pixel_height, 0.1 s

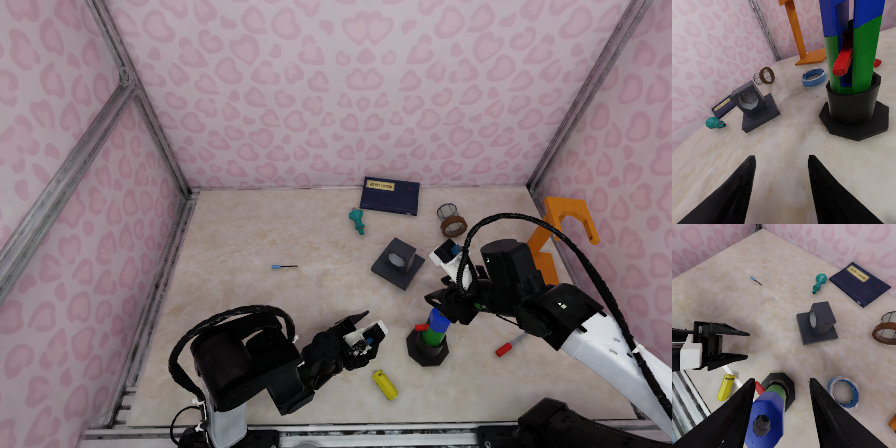R 208 662 362, -51 71 49, 71 3 70, 56. L 78 796 344, 70 26 67, 55 41 -73, 55. Camera 871, 0 78 63, 100 0 0

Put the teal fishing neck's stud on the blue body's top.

R426268226505507502501 L371326075500500500499
